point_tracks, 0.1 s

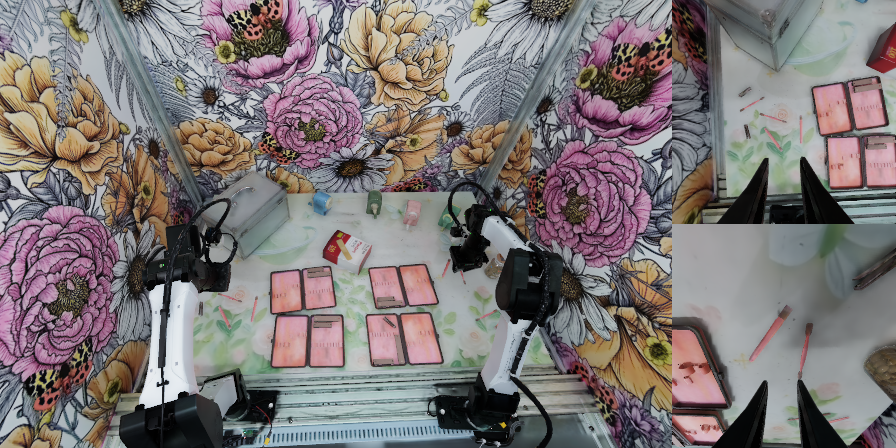R 406 148 981, -2 65 76, 100 -6 8, 29. L -298 138 765, -1 21 98, 100 4 0, 31. Camera 885, 2 -64 -76
0: (473.3, 247.4, 0.889)
1: (452.6, 269.5, 0.979)
2: (466.9, 268.4, 0.983)
10: (199.3, 275.9, 0.648)
11: (229.6, 278.2, 0.765)
12: (209.8, 277.4, 0.765)

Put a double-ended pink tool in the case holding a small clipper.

0: (479.7, 243.7, 0.899)
1: (458.5, 265.3, 0.990)
2: (473.0, 265.0, 0.992)
10: (199.4, 276.0, 0.648)
11: (229.4, 278.3, 0.765)
12: (210.1, 277.5, 0.765)
